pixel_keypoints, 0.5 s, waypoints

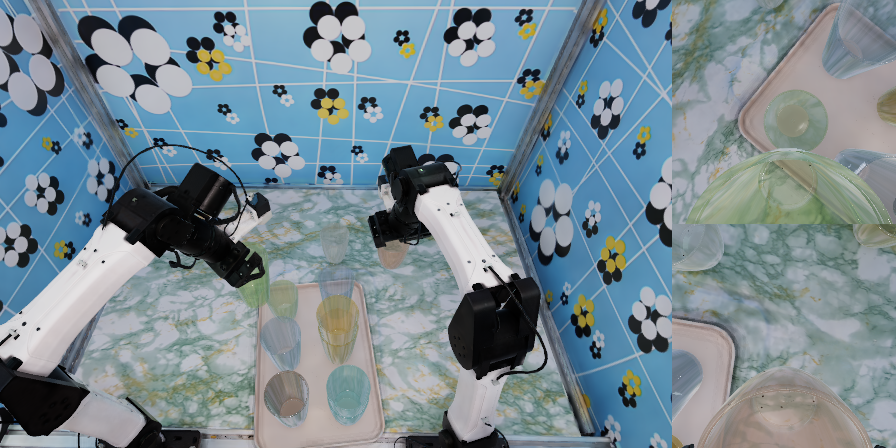R 127 30 848, -7 40 92, 97 -20 16, 74. L -173 67 733, 33 33 89, 71 54 -46, 84. Camera 889, -1 -64 -77

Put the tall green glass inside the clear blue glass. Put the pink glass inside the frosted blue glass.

R555482439522525445560509451 L369540441429592445400540449
